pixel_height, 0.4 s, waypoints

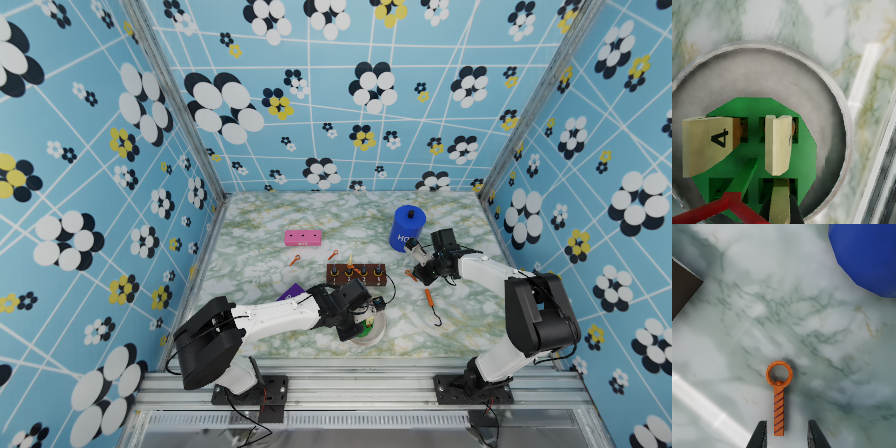R 275 842 460, -27 90 35, 78 -1 62, 23. L 53 816 274, 38 92 12, 30 0 -95, 8. Camera 884, 0 78 62, 100 1 0

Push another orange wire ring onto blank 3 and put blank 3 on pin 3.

R415276017497501499501 L356324068500500500492
